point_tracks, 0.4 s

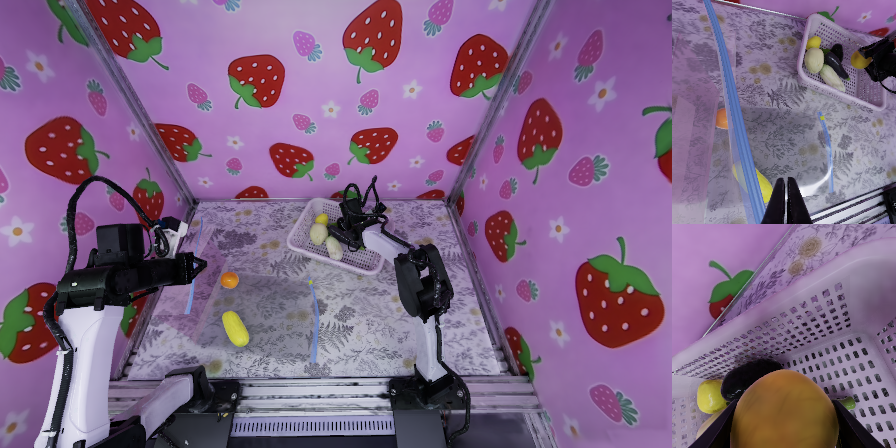R 84 11 1003, 10 -7 99, 69 72 -2, 65. L -327 99 669, 35 -1 94, 93 -12 -35, 3. Camera 900, 0 -63 -78
0: (358.4, 230.0, 0.884)
1: (351.1, 218.6, 1.004)
2: (367.2, 235.4, 1.002)
10: (153.4, 273.4, 0.557)
11: (204.9, 264.3, 0.665)
12: (197.7, 265.0, 0.673)

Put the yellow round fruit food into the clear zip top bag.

0: (358.7, 225.1, 0.849)
1: (353.9, 217.0, 0.968)
2: (363.0, 225.7, 0.969)
10: (153.3, 273.5, 0.557)
11: (204.5, 264.4, 0.666)
12: (198.2, 265.0, 0.673)
